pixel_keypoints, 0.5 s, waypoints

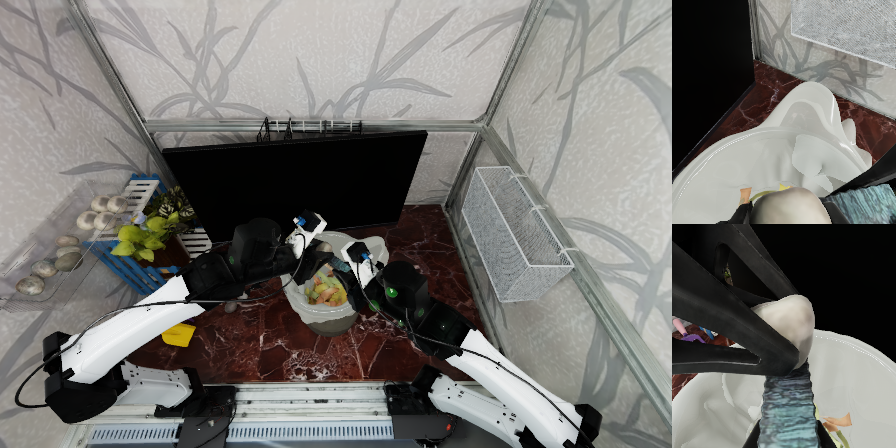R 11 107 638, -70 -31 64, 68 -56 47, 23. L -29 61 630, 75 -13 65, 58 61 -54, 38. Camera 894, 0 -65 -76

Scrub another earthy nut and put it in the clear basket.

R546605502502572510507563493 L451568495497556518492547486
